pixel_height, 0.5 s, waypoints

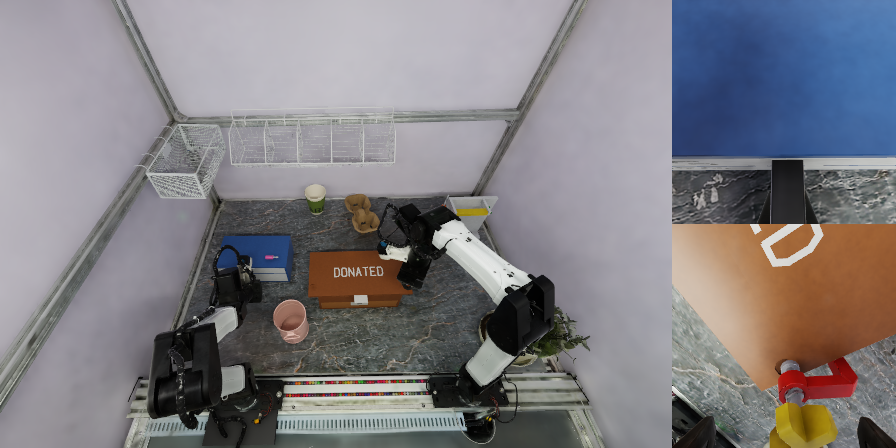R 217 723 394, 0 100 0, 47 0 88, 83. L -291 846 433, 0 69 73, 100 0 0, 9. Camera 888, -1 77 63, 100 1 0

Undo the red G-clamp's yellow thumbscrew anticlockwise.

R411274165501519501500 L253283042500500500494
